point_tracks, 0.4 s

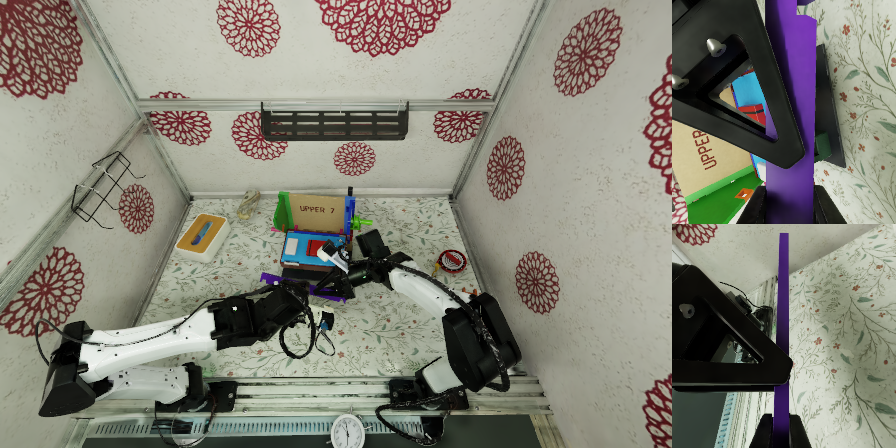R -44 172 745, -92 38 11, -1 -30 95, 8. L -84 171 734, 34 -18 92, -29 92 28, 26. Camera 879, 0 -64 -77
0: (361.7, 273.0, 0.732)
1: (319.1, 292.0, 0.732)
2: (319.6, 286.6, 0.759)
10: (279.4, 311.5, 0.623)
11: (301.3, 297.4, 0.741)
12: (305.8, 282.4, 0.728)

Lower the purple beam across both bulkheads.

0: (361.6, 272.5, 0.732)
1: (319.2, 290.6, 0.737)
2: (319.6, 286.6, 0.756)
10: (278.6, 311.0, 0.624)
11: (300.0, 300.2, 0.744)
12: (306.3, 278.3, 0.724)
